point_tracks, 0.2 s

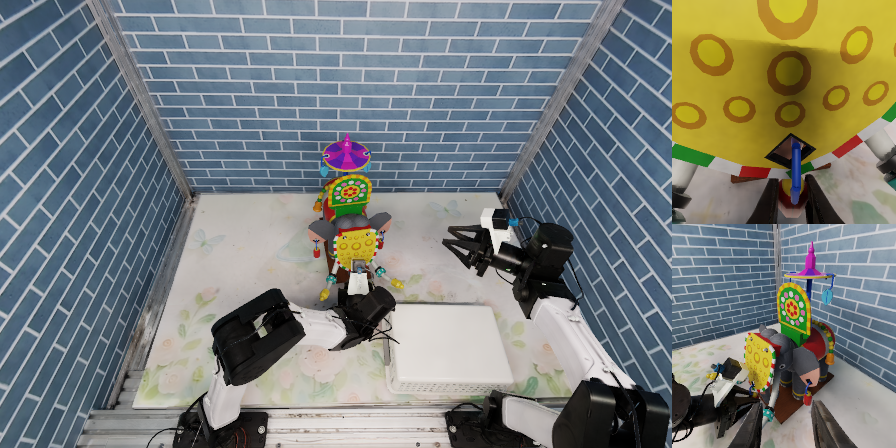R 257 29 737, -87 -36 35, 50 -66 56, 34. L 56 153 917, -1 -47 88, 100 0 1, 19. Camera 882, 1 -64 -77
0: (508.0, 258.2, 0.695)
1: (447.7, 245.6, 0.722)
2: (455.1, 228.9, 0.752)
10: (359.0, 309.6, 0.811)
11: (363.2, 279.4, 0.917)
12: (349.0, 279.4, 0.917)

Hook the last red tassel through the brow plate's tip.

0: (508.0, 258.2, 0.695)
1: (447.7, 245.5, 0.722)
2: (455.2, 228.8, 0.752)
10: (358.4, 310.5, 0.812)
11: (361.2, 280.3, 0.918)
12: (349.6, 280.3, 0.918)
